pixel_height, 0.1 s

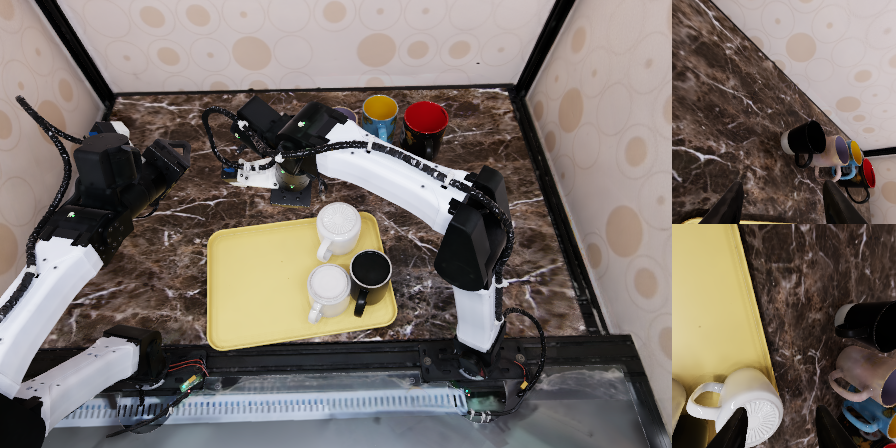R -91 628 446, -17 92 36, 5 -36 93, 46. L -296 587 486, 16 45 88, 68 -69 23, 53. Camera 821, -1 86 51, 100 1 0

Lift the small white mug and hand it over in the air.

R289213209510464479501 L176157234500500500501
